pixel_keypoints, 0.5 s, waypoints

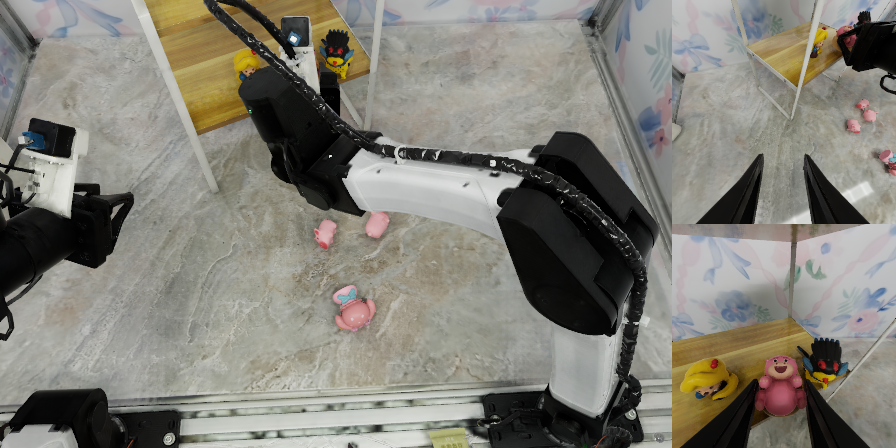R -46 -212 667, -1 -76 65, 100 -1 1, 46. L -271 -32 571, 24 -44 86, 95 27 -13, 45. Camera 701, 0 -45 -89

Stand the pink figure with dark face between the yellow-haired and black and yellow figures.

R460344525438265519481265522 L192545512296482509249460509
